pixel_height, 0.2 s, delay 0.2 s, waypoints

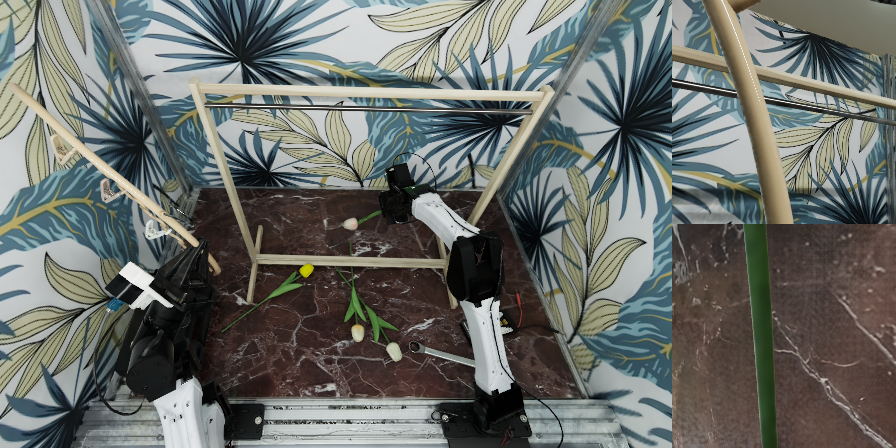R 181 797 686, -12 84 53, 24 54 -81, 6. L -211 445 301, 43 -58 69, 83 -4 -55, 7. Camera 881, 2 79 62, 100 -2 0

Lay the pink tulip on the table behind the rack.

R395199046522529507494 L200247436500500499493
